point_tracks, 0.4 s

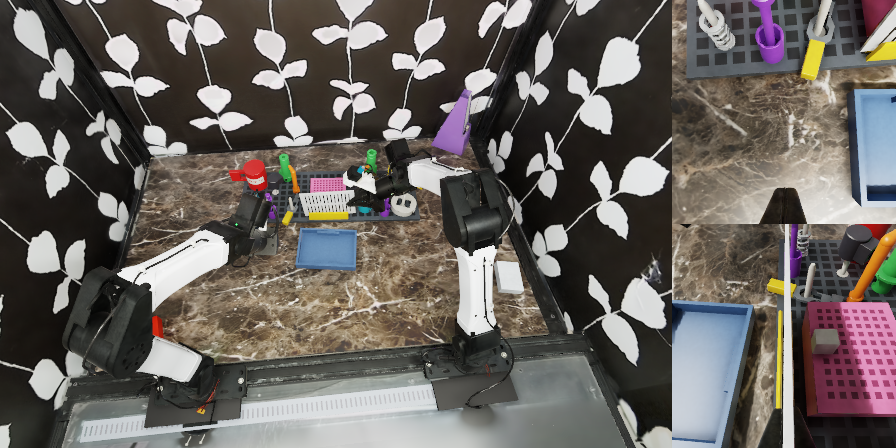R 43 -61 992, -81 32 48, -1 -84 55, 3. L -183 42 913, 6 3 100, 100 4 -6, 0. Camera 880, -1 -55 -84
0: (388.8, 186.4, 0.934)
1: (351.2, 205.6, 0.986)
2: (351.0, 199.0, 0.998)
10: (251.5, 241.1, 0.793)
11: (269.2, 240.4, 0.912)
12: (261.6, 240.1, 0.913)

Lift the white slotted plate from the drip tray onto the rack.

0: (388.2, 187.4, 0.939)
1: (350.8, 205.9, 0.991)
2: (350.6, 200.3, 1.002)
10: (251.5, 241.0, 0.793)
11: (269.2, 240.4, 0.912)
12: (261.6, 240.1, 0.913)
